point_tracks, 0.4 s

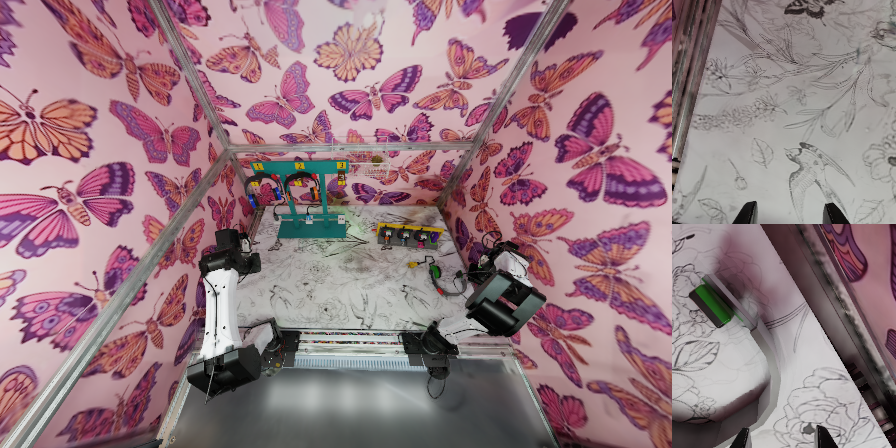R 580 249 792, 12 60 79, 82 39 -42, 32. L -320 161 723, -8 26 96, 97 -20 14, 33. Camera 872, -2 -63 -78
0: (488.3, 271.7, 0.697)
1: (466.7, 279.9, 0.803)
2: (480.5, 286.3, 0.781)
10: (240.1, 264.1, 0.608)
11: (260.0, 264.4, 0.727)
12: (245.7, 267.5, 0.720)

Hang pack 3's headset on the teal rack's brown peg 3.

0: (491.1, 273.9, 0.700)
1: (467.0, 282.3, 0.803)
2: (480.3, 289.6, 0.783)
10: (240.2, 264.1, 0.608)
11: (260.1, 264.3, 0.727)
12: (245.6, 267.6, 0.720)
